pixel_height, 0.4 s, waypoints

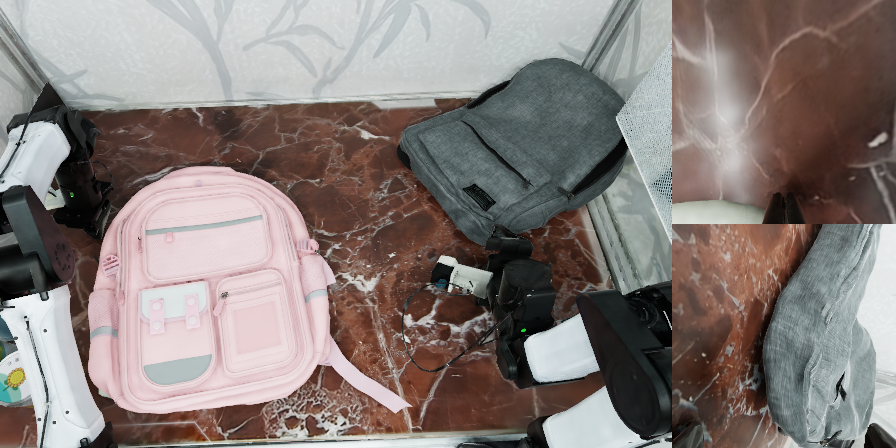R 265 739 354, 8 42 90, 2 -91 42, 90. L -472 771 412, -14 96 -26, 2 26 96, 0. Camera 789, -2 87 48, 100 2 0

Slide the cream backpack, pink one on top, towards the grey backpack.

R494251048500500500501 L096237010498500500500
